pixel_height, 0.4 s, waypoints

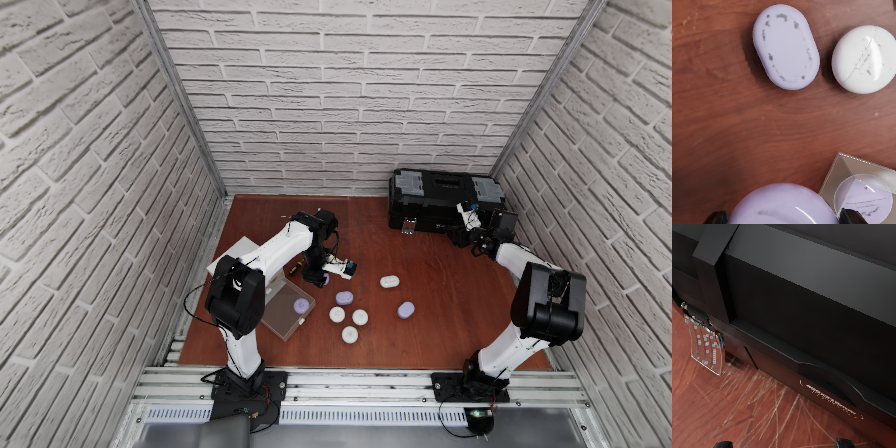R 421 738 587, -38 52 77, 90 1 44, 43. L -30 768 403, 16 98 -8, -27 -3 -96, 50. Camera 877, 1 78 63, 100 -2 0

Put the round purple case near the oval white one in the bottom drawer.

R452227139500500500501 L288308092493539486457
